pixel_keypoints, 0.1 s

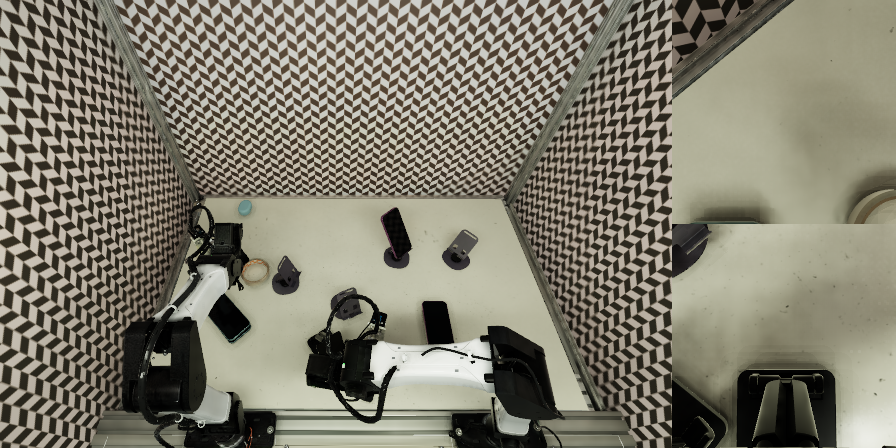R 78 311 786, 18 14 97, 94 26 -21, 68. L -327 111 901, -49 8 87, 71 -54 45, 93. Camera 905, 0 -63 -78

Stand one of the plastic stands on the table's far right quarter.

R531710474520680476551696480 L389563500399542502361581498
